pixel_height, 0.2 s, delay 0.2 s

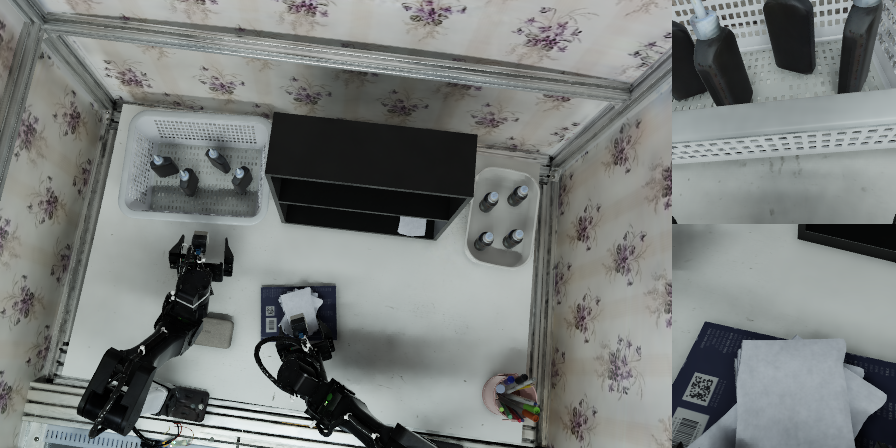R -69 1413 87, -22 53 82, 96 -1 27, 82. L -297 1403 282, 0 41 91, 99 13 -5, 94. Camera 1481, 1 97 23, 100 -1 0

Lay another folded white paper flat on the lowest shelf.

R301325055500501501501 L205242078
